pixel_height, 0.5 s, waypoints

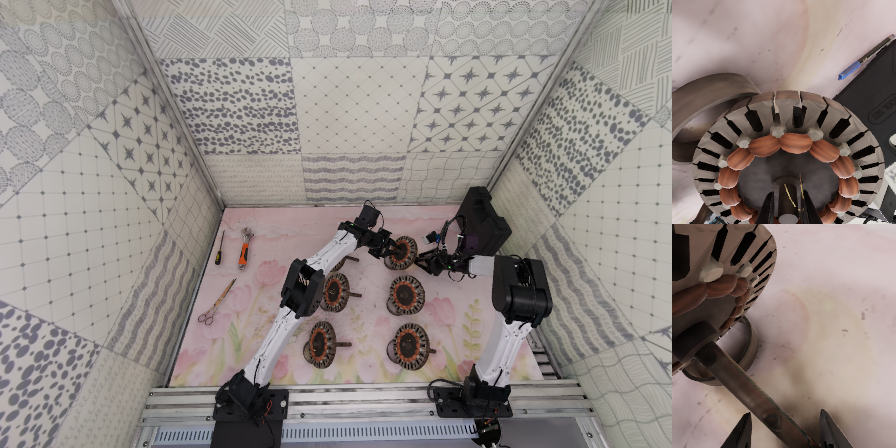R 314 881 548, -68 56 47, 67 22 71, 39. L 216 822 550, 82 58 2, 43 -62 66, 17. Camera 906, 0 77 63, 100 0 0

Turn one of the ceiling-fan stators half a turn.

R420259024500500500498 L397250086567546501483
